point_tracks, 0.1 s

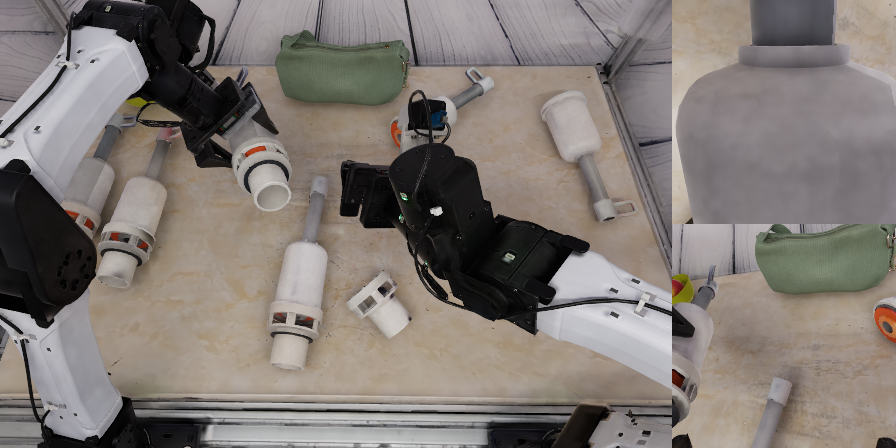R 57 -68 561, -31 -51 80, 94 -1 35, 85. L -129 -122 656, 52 35 78, 76 -61 -23, 72. Camera 695, -1 -47 -88
0: (422.9, 217.8, 0.465)
1: (342.1, 170.6, 0.542)
2: (414.6, 173.3, 0.580)
10: (189.9, 99.2, 0.562)
11: (273.3, 124.5, 0.645)
12: (230.2, 163.6, 0.666)

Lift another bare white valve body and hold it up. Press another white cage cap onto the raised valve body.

0: (431.0, 184.8, 0.510)
1: (367.0, 144.9, 0.600)
2: (430.1, 169.8, 0.634)
10: (172.6, 100.8, 0.589)
11: (235.2, 148.3, 0.687)
12: (192.5, 161.0, 0.695)
